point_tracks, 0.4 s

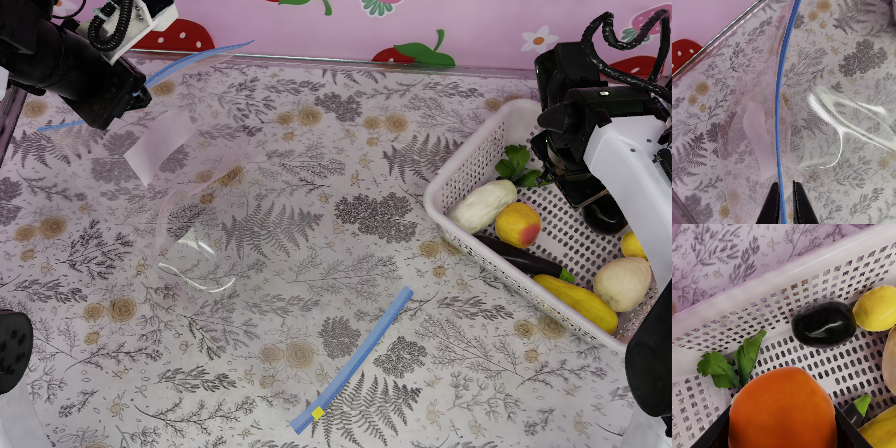R 322 -67 834, 36 14 92, 46 83 -31, 56. L -214 -138 669, 30 7 95, 72 64 -27, 8. Camera 839, 2 -48 -88
0: (574.7, 151.5, 0.723)
1: (559.4, 151.6, 0.845)
2: (592.0, 197.2, 0.822)
10: (55.9, 60.4, 0.555)
11: (145.5, 103.5, 0.665)
12: (129.1, 88.3, 0.673)

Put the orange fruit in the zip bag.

0: (576.3, 149.8, 0.712)
1: (569.2, 160.1, 0.828)
2: (584.0, 181.1, 0.818)
10: (56.0, 60.4, 0.555)
11: (143.2, 101.4, 0.666)
12: (131.5, 90.5, 0.672)
